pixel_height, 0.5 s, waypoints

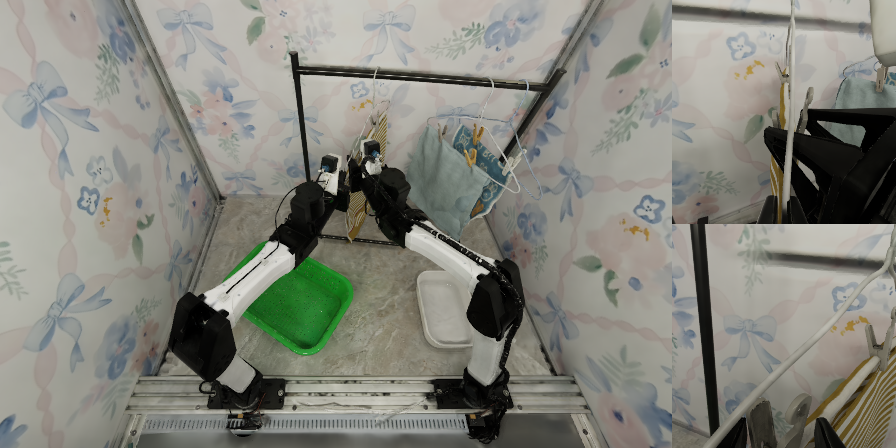R 63 485 630, -34 -11 93, 94 -7 33, 38. L 22 493 563, 41 -2 91, 91 0 -41, 4. Camera 893, 1 78 63, 100 -1 0

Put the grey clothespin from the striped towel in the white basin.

R356156412501498501462 L344178397500502499497
